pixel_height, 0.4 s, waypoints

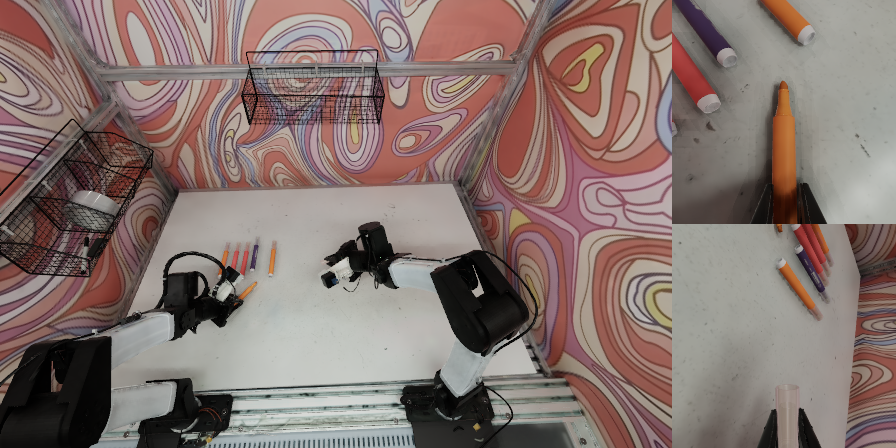R -25 710 440, -77 53 34, -30 -78 54, 14. L -294 778 346, 39 75 53, 81 -1 -58, 14. Camera 792, -1 78 63, 100 1 0

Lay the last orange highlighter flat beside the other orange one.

R329261082500500500486 L234293065500502500486
